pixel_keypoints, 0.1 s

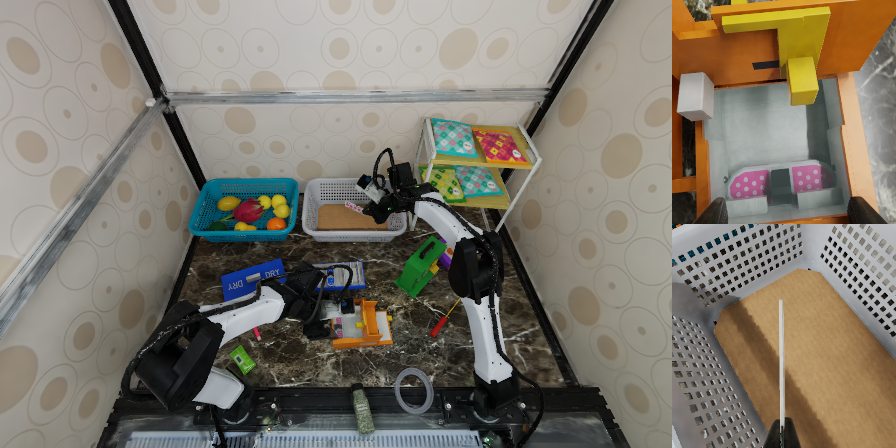R 99 -43 989, -59 16 79, 53 -66 53, 1. L -5 278 828, 59 53 61, -3 77 -64, 65. Camera 875, 0 -64 -77

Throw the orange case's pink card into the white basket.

R556469498529482501530479495 L470627500497676498498626505
